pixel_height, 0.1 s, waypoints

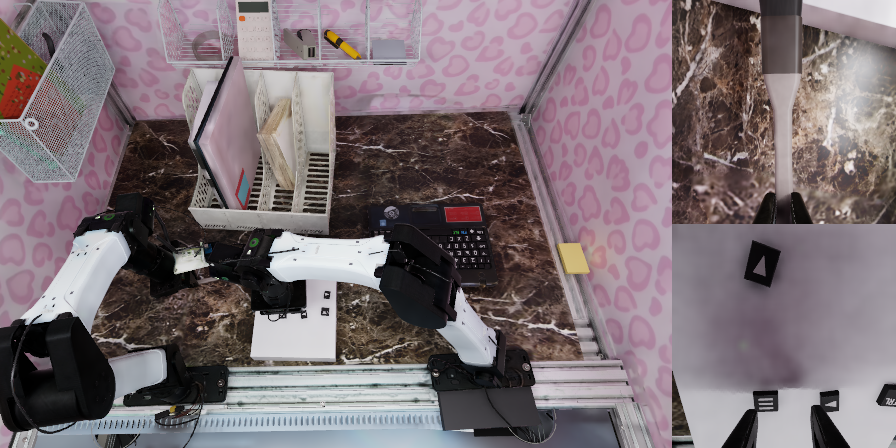R -121 805 266, 3 100 0, 100 -3 6, 33. L -316 784 315, 28 96 5, 24 -2 -97, 10. Camera 875, -2 87 50, 100 2 0

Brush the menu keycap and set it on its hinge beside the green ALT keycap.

R282310073499502502501 L192282092500500500490
